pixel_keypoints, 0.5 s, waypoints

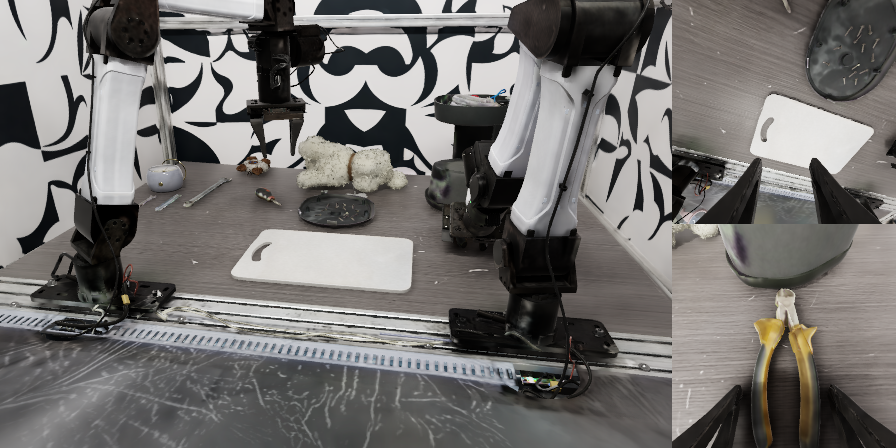R 264 21 908, 12 31 94, 99 6 -15, 81. L -107 -139 875, 1 92 40, 98 -8 16, 44. Camera 393, 0 -92 -39

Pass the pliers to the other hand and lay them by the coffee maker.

R655381436613435440674439438 L439289500461387501424390499
